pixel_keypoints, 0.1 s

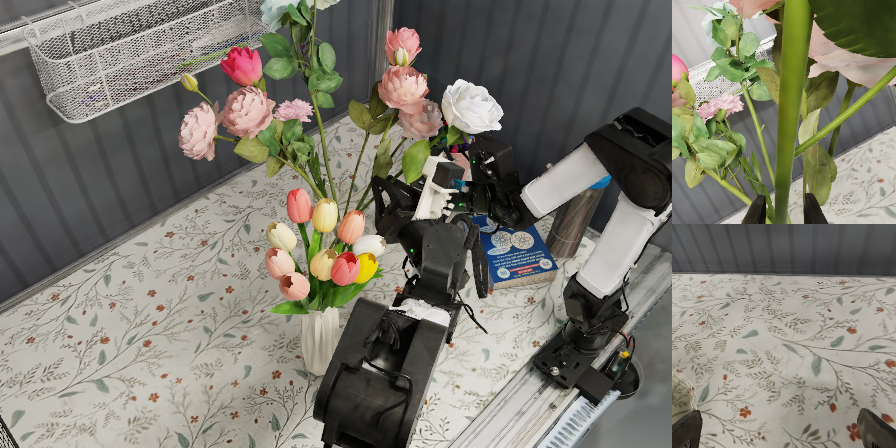R 132 -55 1133, -82 -6 56, 51 -52 69, 93. L 75 -60 907, -44 -77 47, 76 -5 64, 22. Camera 891, 0 -69 -72

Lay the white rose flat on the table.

L590531500554440492544440507
